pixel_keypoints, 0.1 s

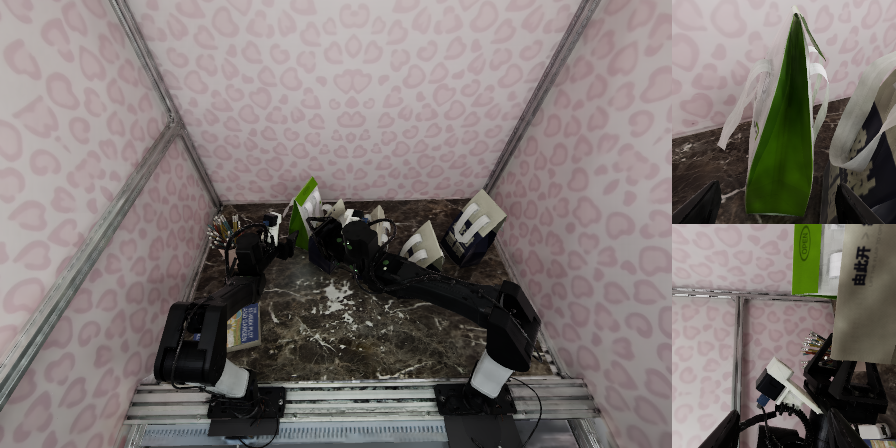R -61 11 753, -69 -43 59, 20 66 72, 53. L -160 21 895, 38 -57 73, 92 28 -26, 72. Camera 893, -1 -64 -77

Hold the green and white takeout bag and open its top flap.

R504535495468486481474516492 L430541499463512498441500496
